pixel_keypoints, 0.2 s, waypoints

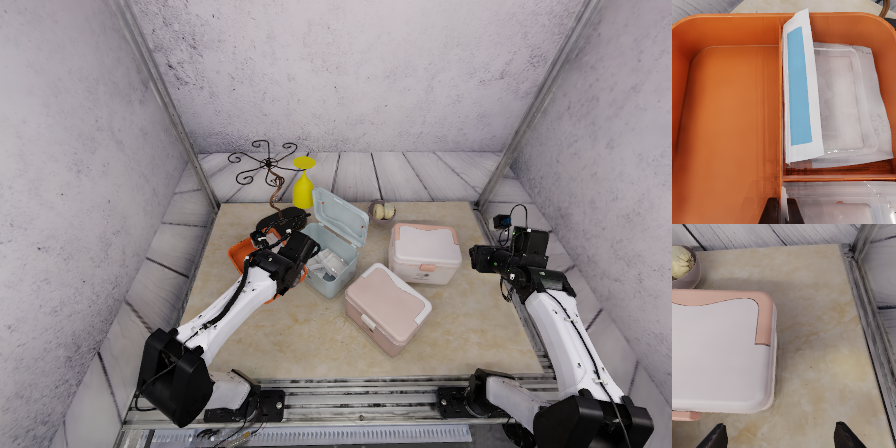R 415 80 797, 3 -15 99, 100 4 -3, 61. L -187 122 809, -43 4 90, 78 -48 39, 2. Camera 900, 1 -65 -76

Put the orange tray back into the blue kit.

R670561500631541500662543500 L460561513446550506442555510
